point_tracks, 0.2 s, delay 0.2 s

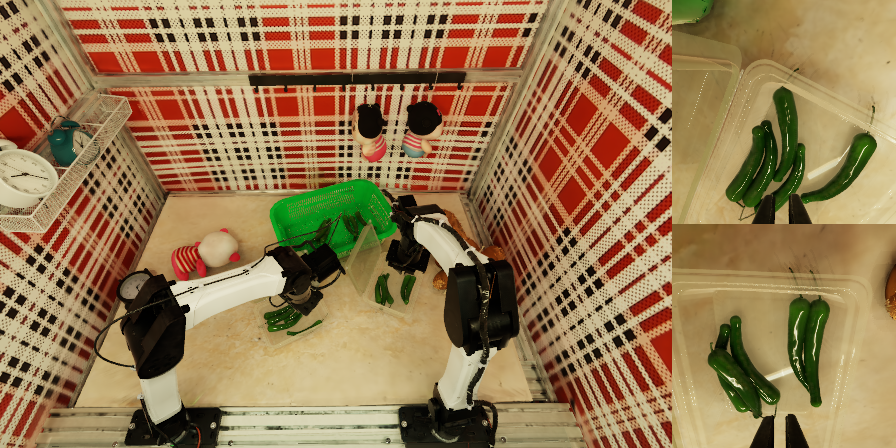R 186 130 895, 2 59 81, 93 29 -24, 9. L -93 195 846, -6 40 91, 78 59 -21, 10. Camera 877, -1 -64 -77
0: (410.6, 248.0, 0.798)
1: (398.3, 269.4, 0.898)
2: (408.7, 272.9, 0.891)
10: (298.3, 288.9, 0.737)
11: (304.7, 302.9, 0.843)
12: (295.8, 295.4, 0.849)

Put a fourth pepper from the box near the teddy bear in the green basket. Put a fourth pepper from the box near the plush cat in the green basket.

0: (403.7, 254.3, 0.812)
1: (396.4, 272.9, 0.916)
2: (409.5, 276.1, 0.905)
10: (300.7, 291.8, 0.760)
11: (309.3, 305.2, 0.867)
12: (296.9, 296.0, 0.875)
